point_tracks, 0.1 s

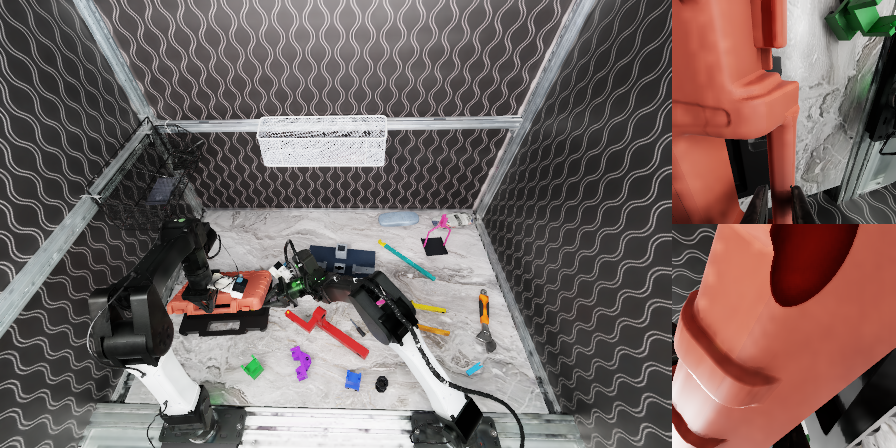R -220 242 876, -91 41 0, 26 58 77, 0. L -346 226 784, 3 87 50, 3 50 -87, 17. Camera 870, -3 -66 -75
0: (300.1, 287.0, 0.876)
1: (262.9, 301.8, 0.868)
2: (265.9, 304.2, 0.884)
10: (198.1, 272.3, 0.724)
11: (207.5, 311.6, 0.768)
12: (212.2, 301.5, 0.800)

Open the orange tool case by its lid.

0: (300.0, 286.9, 0.876)
1: (262.8, 301.8, 0.868)
2: (265.8, 304.2, 0.884)
10: (198.0, 276.8, 0.724)
11: (208.7, 313.6, 0.775)
12: (212.7, 304.3, 0.803)
